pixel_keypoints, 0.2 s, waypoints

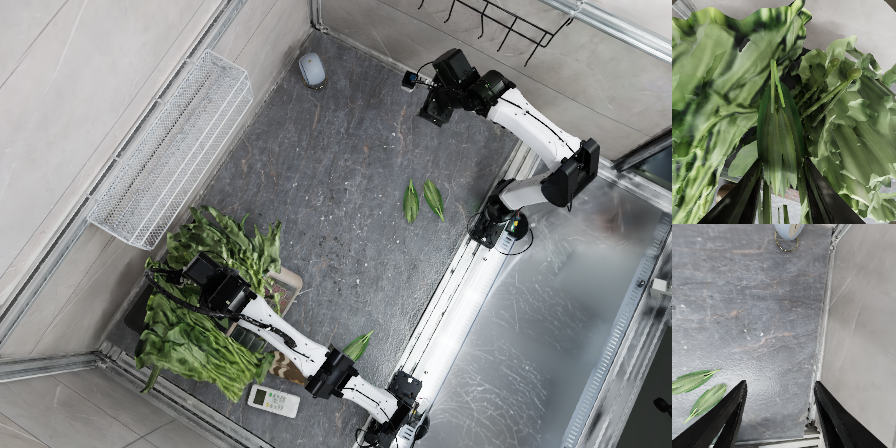R 233 -312 1198, -33 -14 93, 38 -92 0, 70. L -293 154 1120, -41 12 90, 22 -95 22, 43. Camera 1312, 0 -22 -98

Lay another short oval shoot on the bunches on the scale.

R617311500582345500598293500 L388596500382578499376613501
